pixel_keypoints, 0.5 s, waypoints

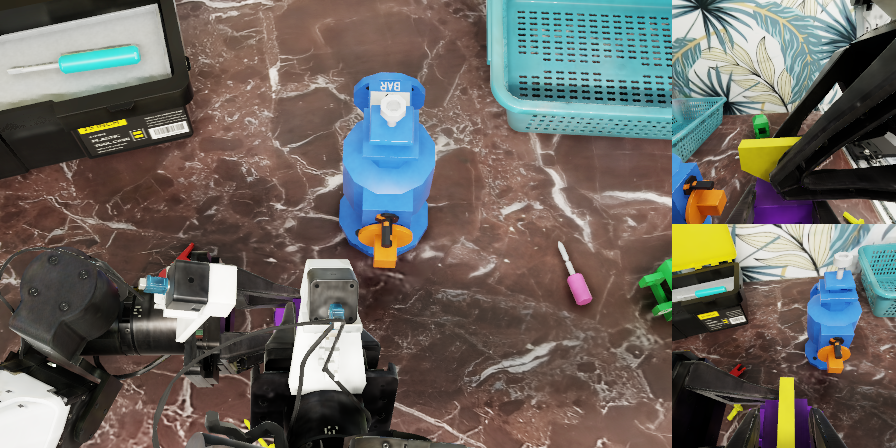R -17 75 647, -10 -63 77, 99 0 12, 34. L -29 79 679, 100 -1 -4, 0 93 -36, 32. Camera 857, -1 -41 -91

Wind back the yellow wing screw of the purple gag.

R491828495447638495509637494 L322644499464659507465625490
